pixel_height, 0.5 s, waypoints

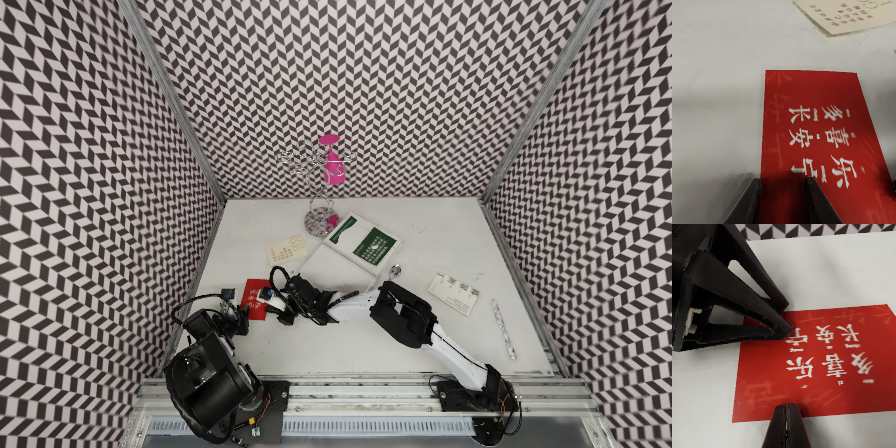R -231 869 348, -86 49 10, 11 0 99, 0. L -319 867 348, 9 58 81, 100 -6 -7, 30. Camera 881, -1 78 63, 100 1 0

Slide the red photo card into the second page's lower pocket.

R271310003499501496500 L246310016499505493501
